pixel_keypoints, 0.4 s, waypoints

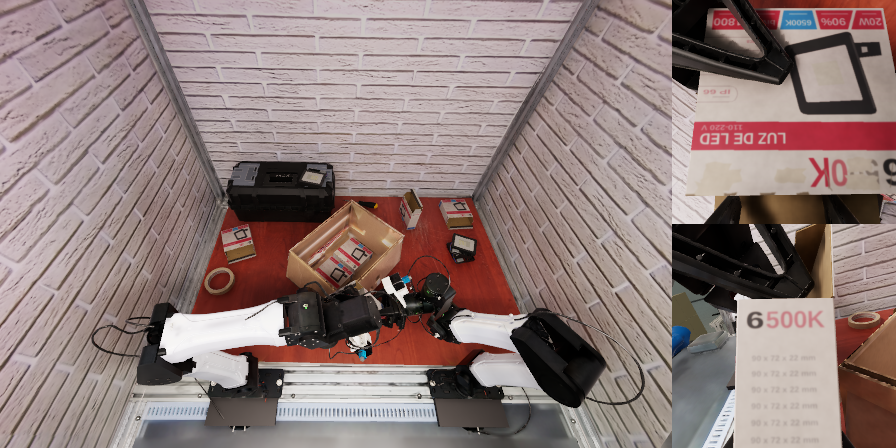R 82 227 716, -99 10 -7, -12 -59 80, 37. L 28 183 673, 26 -7 96, -81 53 26, 51. Camera 893, 2 -63 -78

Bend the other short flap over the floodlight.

R574620500533640505528617496 L499639501503618499523601500
